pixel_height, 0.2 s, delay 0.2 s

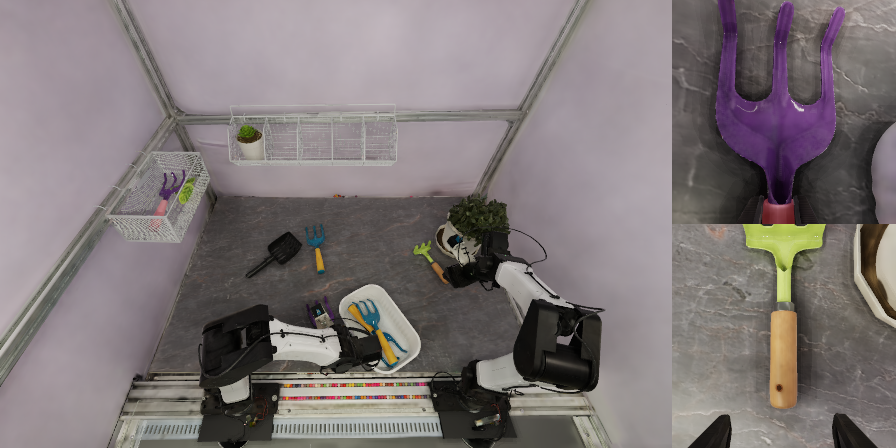R 379 790 447, -20 87 45, 92 0 40, 58. L -20 847 270, -15 81 57, 89 -14 44, 18. Camera 868, 0 77 64, 100 0 0

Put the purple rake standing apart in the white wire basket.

R453273078500500500501 L324324089502501503482
